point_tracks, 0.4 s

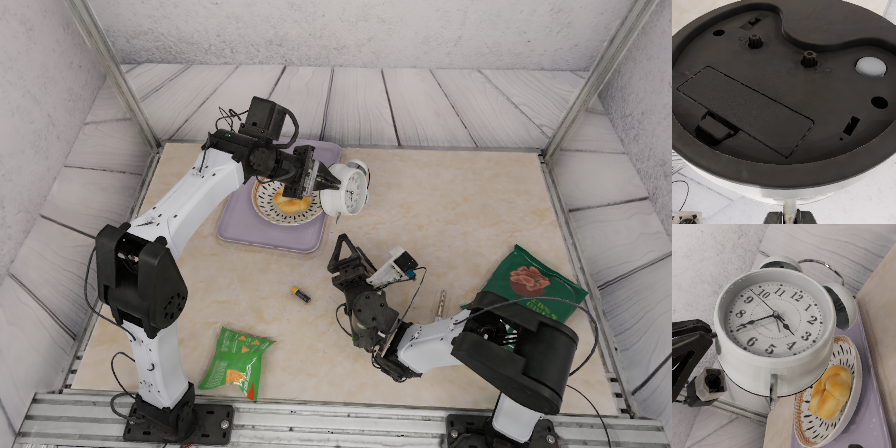R 29 46 797, -15 -82 55, 44 44 78, 65. L -5 -80 800, 81 22 55, 24 -97 3, 6. Camera 867, 0 -55 -83
0: (362.0, 303.3, 0.731)
1: (341.4, 238.4, 0.763)
2: (359.0, 255.3, 0.830)
10: (280.1, 166.4, 0.734)
11: (334.8, 178.1, 0.800)
12: (331.7, 190.4, 0.799)

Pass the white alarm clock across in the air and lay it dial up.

0: (368.6, 278.3, 0.743)
1: (335.3, 221.9, 0.779)
2: (352.5, 238.9, 0.847)
10: (279.8, 164.6, 0.729)
11: (335.6, 176.8, 0.792)
12: (333.2, 186.6, 0.791)
